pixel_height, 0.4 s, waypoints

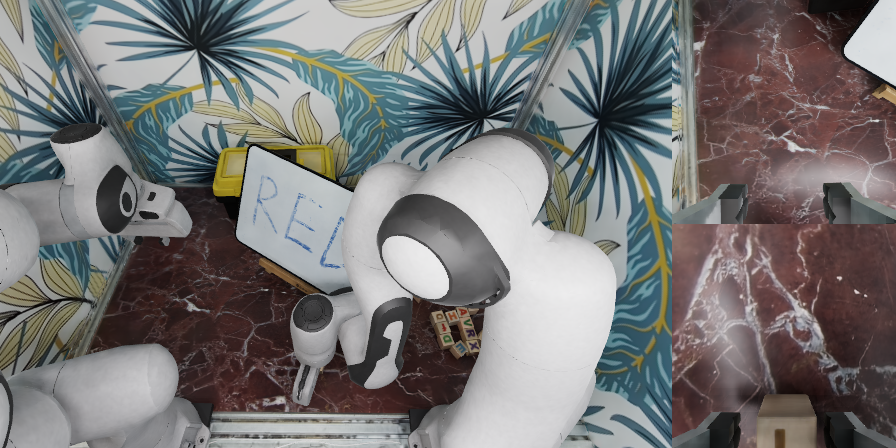R -34 852 253, -2 100 0, 28 1 96, 46. L -389 620 439, 0 100 0, 100 0 -2, 44. Camera 882, 1 79 62, 100 -2 0

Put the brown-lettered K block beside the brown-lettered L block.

R326357071496512492501 L150240263500500500499
